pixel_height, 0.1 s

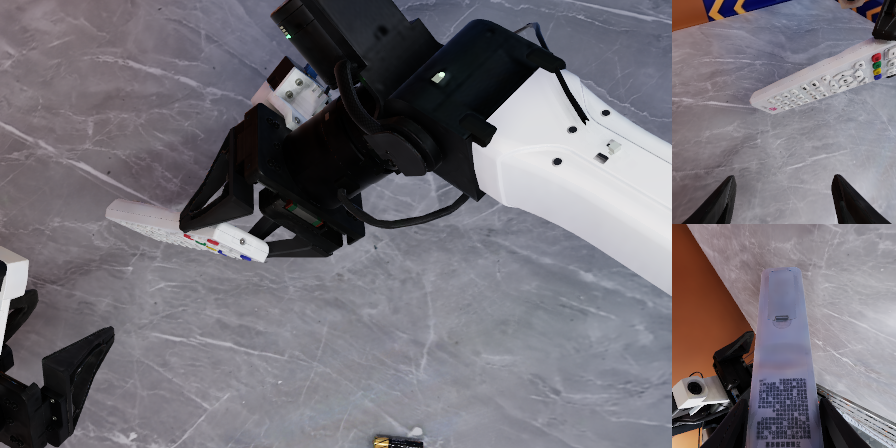R -82 589 194, -74 62 -28, 67 71 -21, 48. L -211 634 133, 45 55 70, 89 -16 -43, 71. Camera 768, 0 95 32, 100 0 0

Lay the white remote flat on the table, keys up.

R223223189467507499456 L054303158528526507501
